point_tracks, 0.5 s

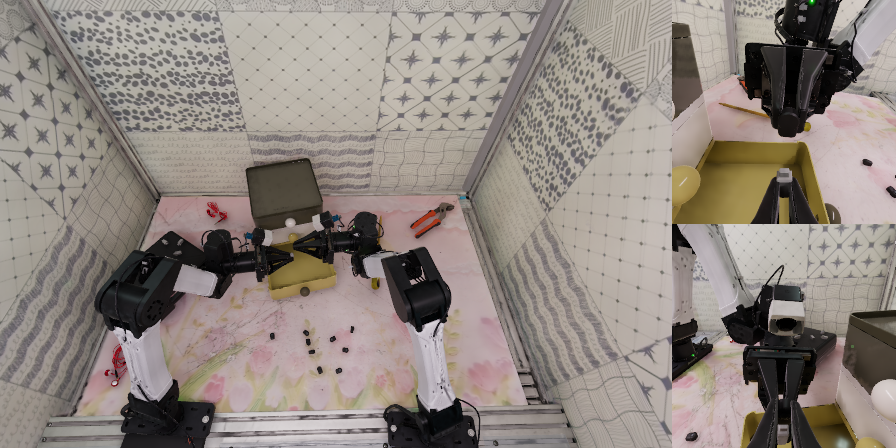R -100 58 872, -99 8 -12, -13 -77 63, 11. L -131 93 905, 98 -9 20, 20 71 -68, 9. Camera 908, 1 -61 -79
0: (342.8, 241.9, 0.886)
1: (298.8, 250.3, 0.862)
2: (298.1, 241.0, 0.882)
10: (244.0, 262.5, 0.881)
11: (289.2, 261.8, 0.895)
12: (288.2, 253.7, 0.915)

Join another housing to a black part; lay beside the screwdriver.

0: (341.1, 240.3, 0.881)
1: (296.7, 247.4, 0.859)
2: (296.2, 241.2, 0.871)
10: (244.3, 257.8, 0.874)
11: (289.7, 256.4, 0.886)
12: (289.2, 250.3, 0.898)
